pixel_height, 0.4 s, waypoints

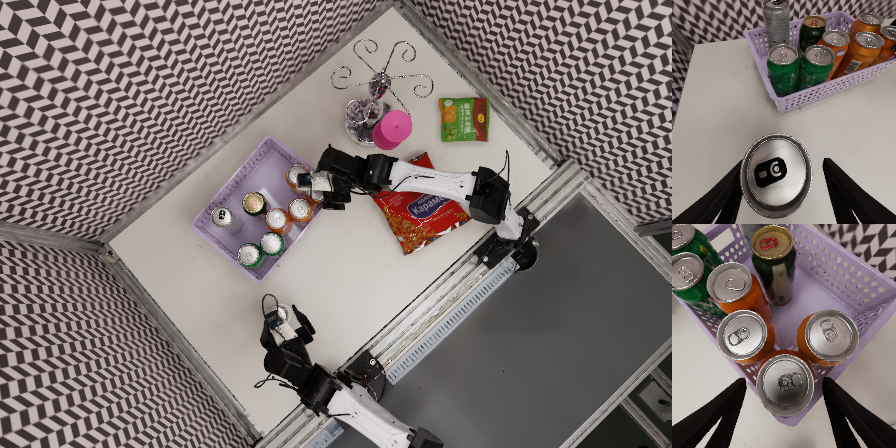R -43 1264 265, -60 80 -7, -10 2 99, 77. L -138 1253 -65, -37 63 69, 88 -1 48, 74. Camera 1382, 0 99 14, 100 0 0

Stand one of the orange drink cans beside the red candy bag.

R316190109502504504501 L279317134500498502501
